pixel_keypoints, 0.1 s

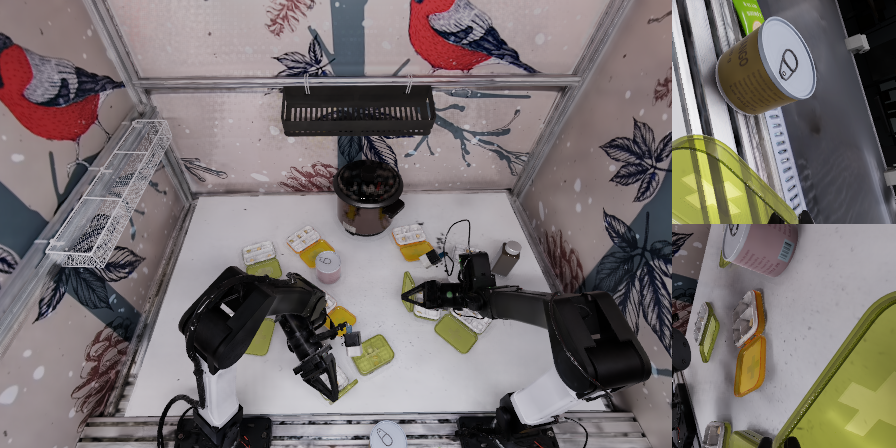R 181 186 880, -86 14 49, 51 28 81, 5. L -6 357 724, 51 83 -22, -23 -11 -97, 6. Camera 872, -1 -65 -76

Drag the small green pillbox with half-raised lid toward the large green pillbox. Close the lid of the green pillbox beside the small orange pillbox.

R626602509575602483575602479 L469678509503751507504747498
